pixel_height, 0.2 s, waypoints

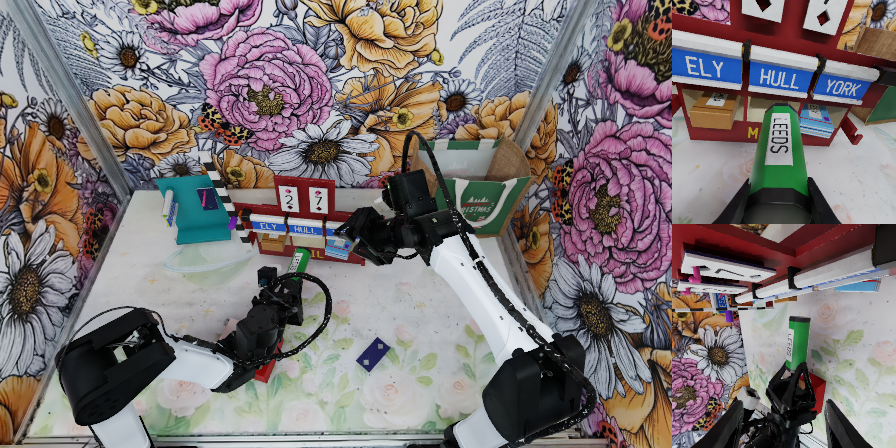R 30 625 490, -66 65 39, 65 75 -15, 56. L -96 761 473, 27 16 95, 95 -20 -24, 37. Camera 885, 1 76 65, 100 -1 0

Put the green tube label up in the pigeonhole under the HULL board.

R359242255507499492499 L299283090508487520490
